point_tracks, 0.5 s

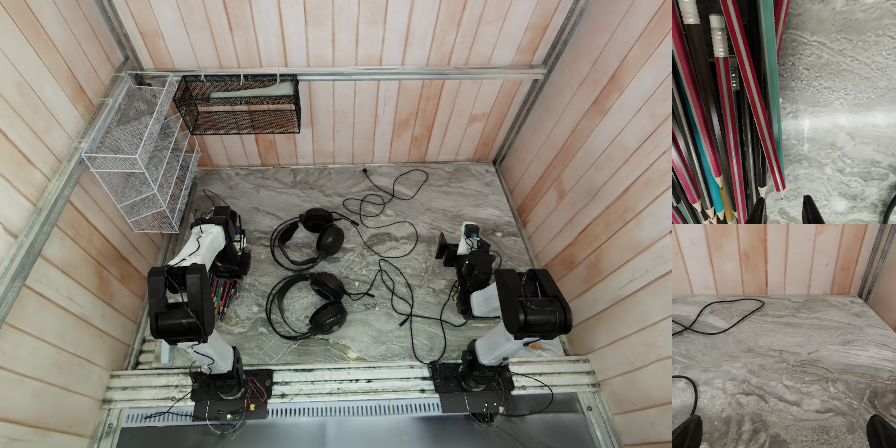R 359 38 1053, 7 -68 73, 100 3 -6, 94. L -283 154 1024, 0 59 81, 100 5 -3, 21. Camera 986, 0 -57 -82
0: (466.6, 268.7, 0.966)
1: (438.8, 236.4, 1.056)
2: (478.4, 237.6, 1.049)
10: (226.6, 256.0, 0.928)
11: (243.9, 278.2, 1.024)
12: (229.8, 277.5, 1.025)

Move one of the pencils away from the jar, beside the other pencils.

0: (466.5, 268.7, 0.965)
1: (438.8, 236.3, 1.056)
2: (478.4, 237.6, 1.049)
10: (226.9, 259.7, 0.945)
11: (244.3, 279.5, 1.044)
12: (230.1, 281.3, 1.041)
